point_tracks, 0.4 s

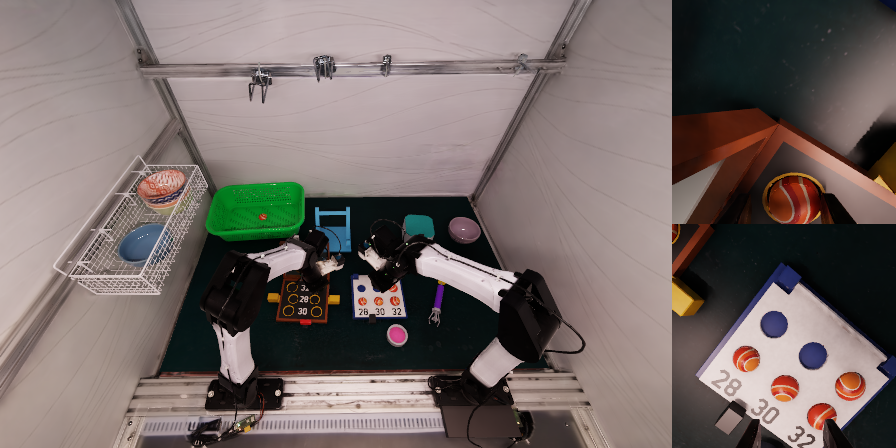R 133 178 836, -17 46 87, 77 -49 41, 37. L -62 208 932, 17 55 82, 51 66 -55, 39. Camera 874, -1 -65 -76
0: (393.0, 269.4, 0.732)
1: (372.6, 287.2, 0.824)
2: (385.7, 276.4, 0.848)
10: (309.3, 270.0, 0.835)
11: (322.1, 291.4, 0.916)
12: (314.1, 277.9, 0.949)

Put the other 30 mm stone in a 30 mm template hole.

0: (393.0, 269.4, 0.732)
1: (372.7, 287.2, 0.825)
2: (385.7, 276.4, 0.848)
10: (309.5, 270.7, 0.837)
11: (322.1, 292.5, 0.917)
12: (313.9, 278.8, 0.951)
